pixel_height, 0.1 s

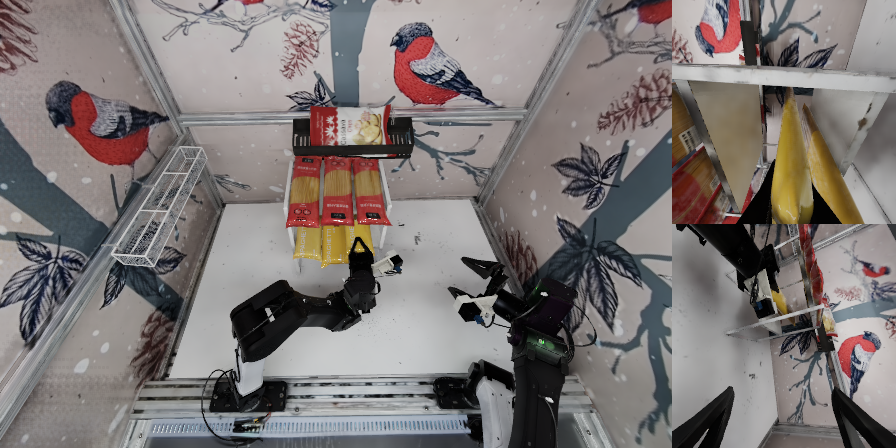R 302 619 339, -63 19 76, 15 -93 35, 94. L 58 668 478, -4 -5 100, 4 100 5, 18. Camera 900, -1 77 64, 100 1 0

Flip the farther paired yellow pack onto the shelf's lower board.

R460276284500498502501 L362243227499503505482
